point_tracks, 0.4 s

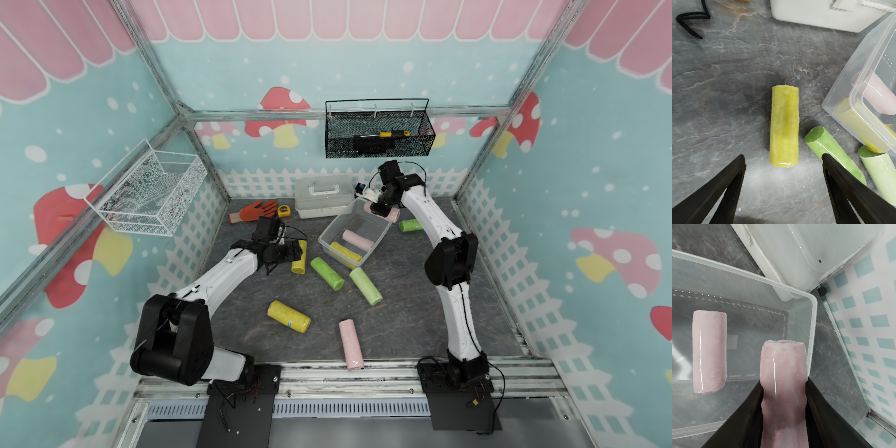R 159 -63 881, -20 21 96, 46 -84 28, 37. L -166 107 799, 23 16 96, 96 -19 -20, 78. Camera 797, 0 -62 -78
0: (389.0, 198.2, 0.766)
1: (373.2, 214.0, 0.873)
2: (379.1, 202.2, 0.889)
10: (272.9, 252.6, 0.684)
11: (302.4, 251.6, 0.789)
12: (277.2, 256.2, 0.809)

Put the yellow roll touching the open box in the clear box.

0: (388.3, 198.0, 0.769)
1: (373.2, 212.2, 0.878)
2: (377.6, 203.0, 0.890)
10: (272.8, 252.8, 0.684)
11: (303.6, 251.5, 0.786)
12: (278.7, 255.6, 0.811)
